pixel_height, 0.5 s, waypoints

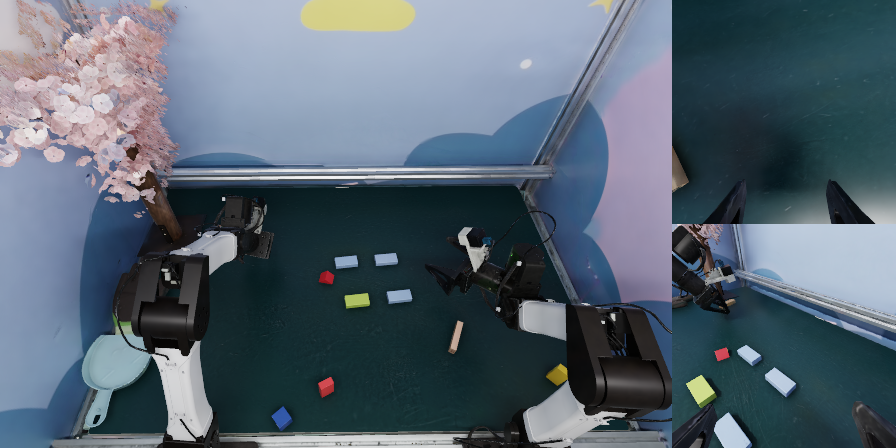R 249 727 503, -74 19 64, 66 2 75, 95. L -206 832 614, 9 81 58, 98 4 -21, 59. Camera 876, 0 77 63, 100 0 0

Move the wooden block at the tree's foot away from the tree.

R442254149500500500501 L230232067513454498499
